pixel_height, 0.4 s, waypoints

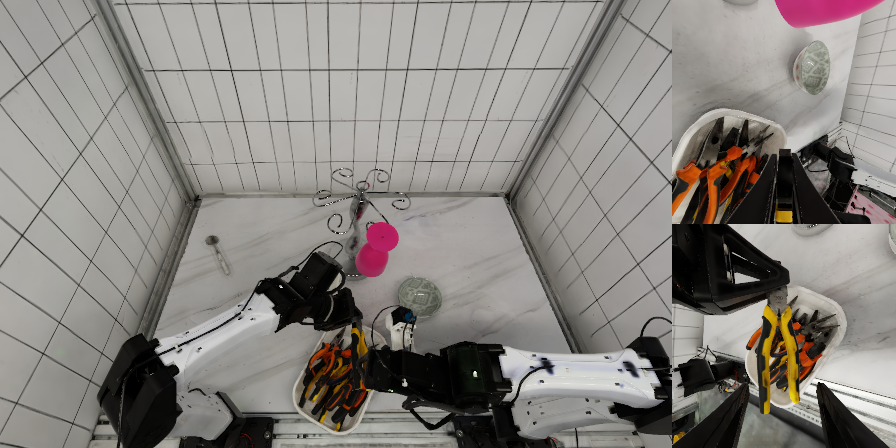R 74 704 224, -45 79 41, 88 48 5, 64. L 39 732 343, 65 75 14, 76 -65 1, 13. Camera 884, -1 76 65, 100 1 0

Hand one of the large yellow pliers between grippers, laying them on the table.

R361363144501496501499 L356317153500500500487
